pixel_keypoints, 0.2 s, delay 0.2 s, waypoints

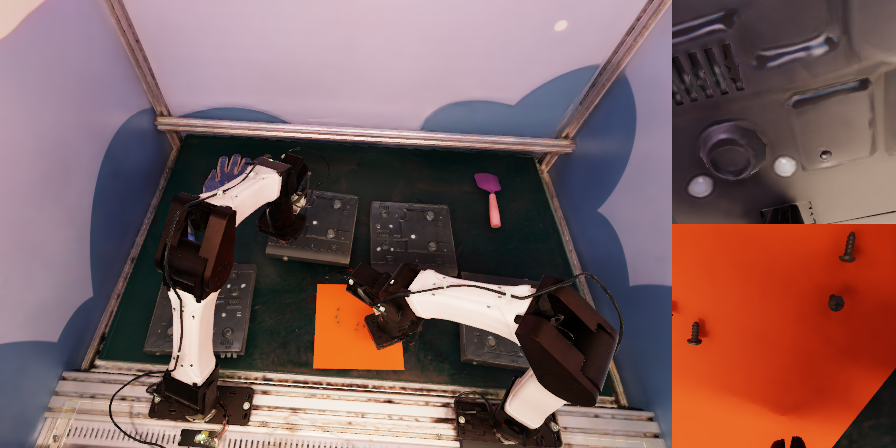R 116 249 815, 1 58 81, 93 -30 20, 4. L -128 40 932, -2 56 83, 93 31 -19, 4. Camera 851, 2 -55 -84

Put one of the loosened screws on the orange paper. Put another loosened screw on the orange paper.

R555640518544670519551665518 L444479486452523488445519487
